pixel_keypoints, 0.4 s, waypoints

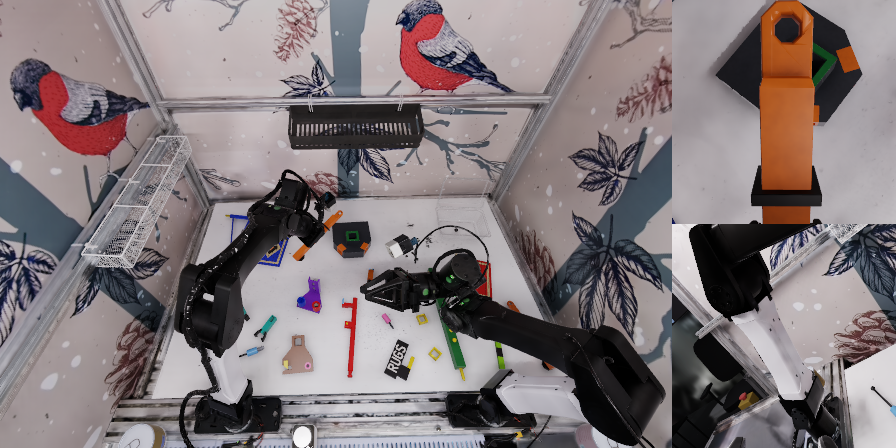R 68 142 628, -98 6 -18, -19 -17 97, 30. L -51 23 892, 41 17 90, 66 62 -42, 18. Camera 876, -1 -65 -76

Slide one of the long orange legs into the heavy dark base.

R586593500537610495529594504 L463540610476565595473559588
